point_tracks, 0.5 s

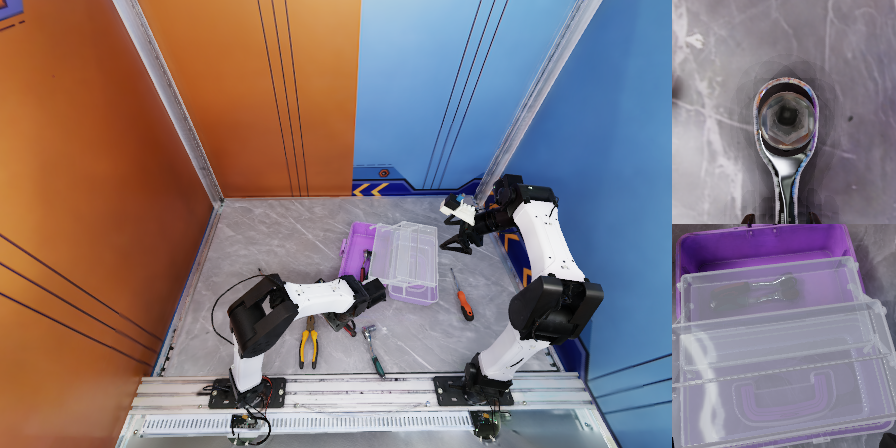R 319 29 791, -63 29 72, 37 -70 61, 93. L 1 289 872, -22 42 88, 73 -52 43, 23. Camera 873, -1 -65 -76
0: (490.1, 221.3, 0.705)
1: (444.5, 248.9, 0.757)
2: (449.4, 220.2, 0.826)
10: (345.7, 309.7, 0.767)
11: (341.2, 310.7, 0.882)
12: (331.3, 319.7, 0.863)

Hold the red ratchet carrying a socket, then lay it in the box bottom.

0: (490.1, 221.3, 0.705)
1: (444.6, 248.8, 0.757)
2: (449.4, 220.3, 0.826)
10: (346.1, 309.6, 0.773)
11: (341.6, 310.3, 0.889)
12: (331.9, 319.1, 0.871)
